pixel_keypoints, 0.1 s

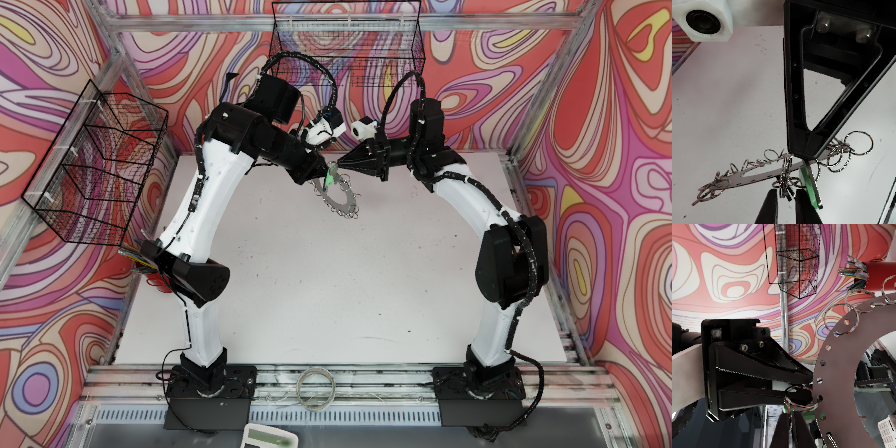R 16 -128 780, -98 20 -8, 5 59 81, 1. L -27 -113 778, 58 19 79, 51 68 -53, 10. Camera 937, -2 -56 -83

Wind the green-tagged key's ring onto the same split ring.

R563393500508405503508412497 L443387506489422498484412495
